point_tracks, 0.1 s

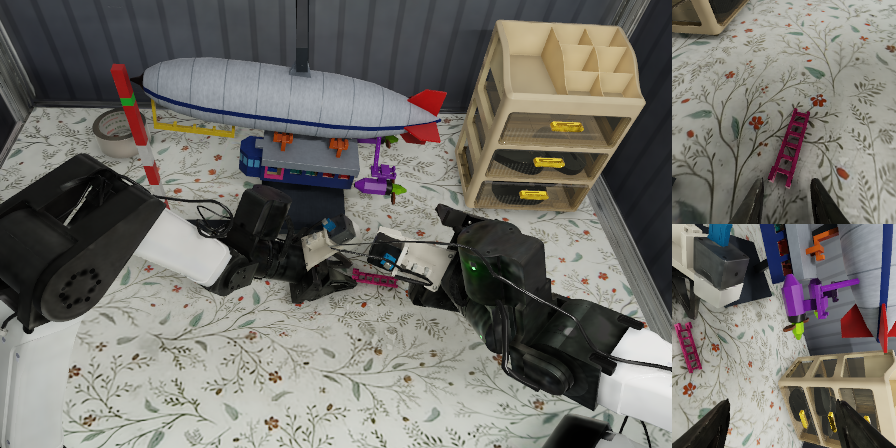R 125 18 654, -24 -45 86, 34 -87 -36, 72. L 16 79 805, 83 20 52, 17 79 -59, 32. Camera 696, 5 -63 -78
0: (476.8, 289.8, 0.551)
1: (418.2, 267.3, 0.671)
2: (447.6, 206.3, 0.638)
10: (279.0, 261.3, 0.743)
11: (349.2, 288.0, 0.790)
12: (343.2, 260.2, 0.820)

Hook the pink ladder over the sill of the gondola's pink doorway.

0: (476.9, 289.8, 0.551)
1: (418.2, 267.1, 0.671)
2: (447.7, 206.3, 0.638)
10: (278.5, 261.1, 0.744)
11: (348.3, 286.9, 0.793)
12: (341.7, 259.4, 0.823)
